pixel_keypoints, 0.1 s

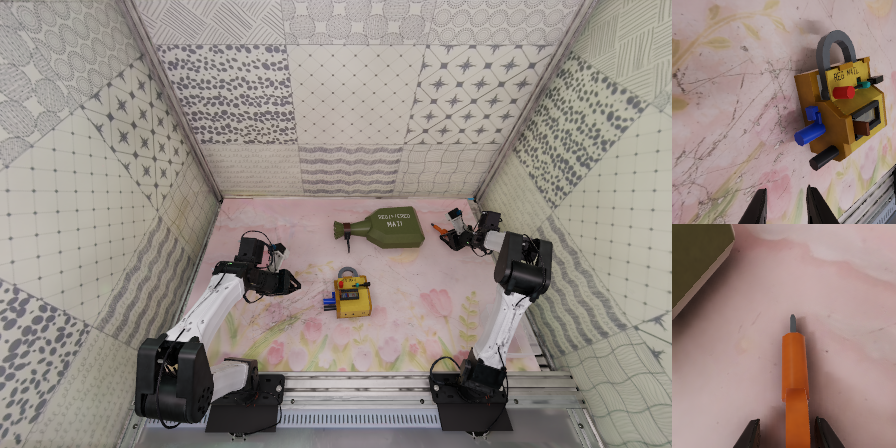R 438 47 1081, -40 -7 91, 86 -38 35, 33. L -127 189 822, 60 30 75, 80 -22 -55, 25. Camera 882, 0 -63 -77

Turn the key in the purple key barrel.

R635519501605516504613511499 L427585500463592503454594497
